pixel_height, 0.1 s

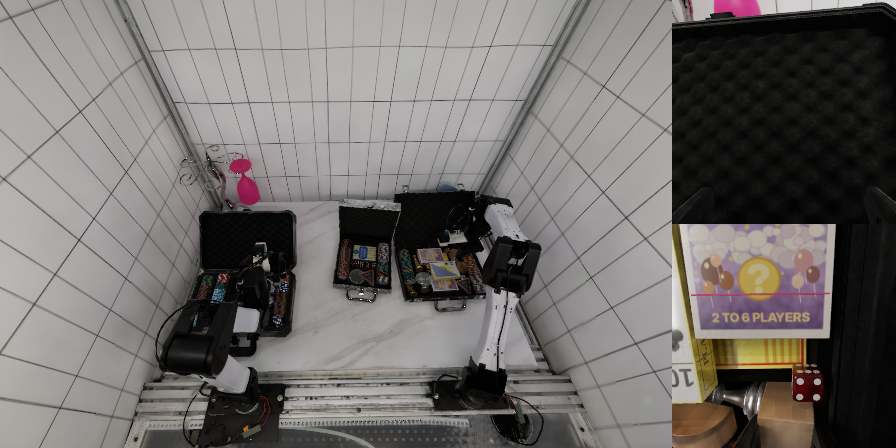R 444 847 573, -22 98 -2, -5 1 100, 30. L -245 772 505, -11 22 97, 99 8 10, 93. Camera 888, -1 77 64, 100 1 0

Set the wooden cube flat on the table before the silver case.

R457251042501500500492
